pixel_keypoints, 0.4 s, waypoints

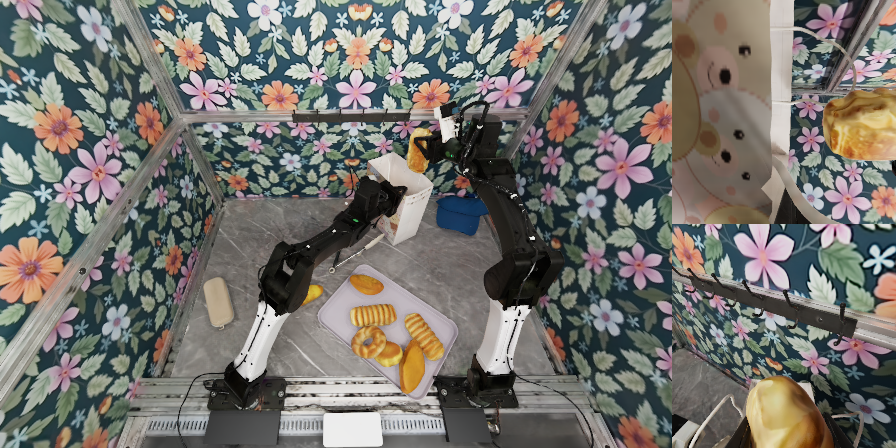R 253 -249 799, -55 -49 68, 83 -42 36, 40. L 213 -110 867, 76 -46 46, 5 -66 -75, 0. Camera 881, -1 -63 -77

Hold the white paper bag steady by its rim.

R616418546577402542588393537 L540478506566450507564460514
